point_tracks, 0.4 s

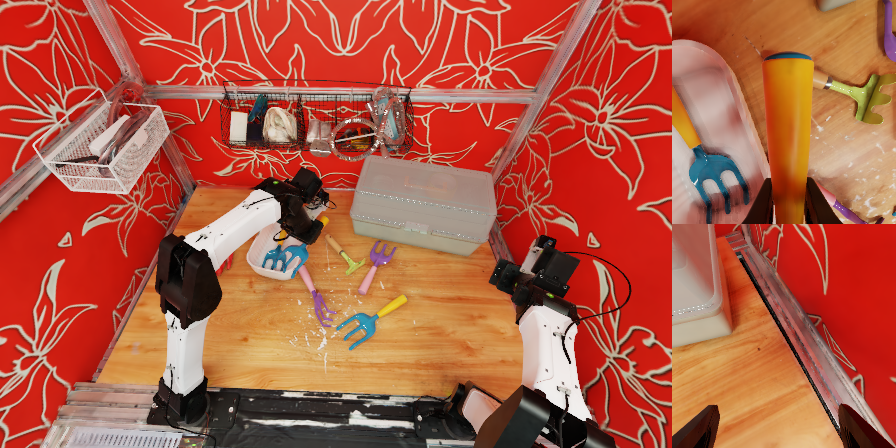R 450 129 719, 37 -7 92, 87 37 -32, 80. L -75 40 831, 18 42 89, 83 41 -37, 19. Camera 794, -1 -65 -76
0: (529.0, 289.5, 0.608)
1: (496.2, 267.5, 0.736)
2: (539.4, 284.8, 0.703)
10: (297.5, 219.5, 0.725)
11: (315.5, 240.8, 0.824)
12: (304.5, 234.9, 0.838)

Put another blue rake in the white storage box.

0: (529.0, 289.5, 0.608)
1: (496.0, 267.4, 0.736)
2: (539.6, 284.8, 0.703)
10: (283.7, 210.6, 0.776)
11: (297.3, 231.2, 0.879)
12: (291.7, 229.1, 0.884)
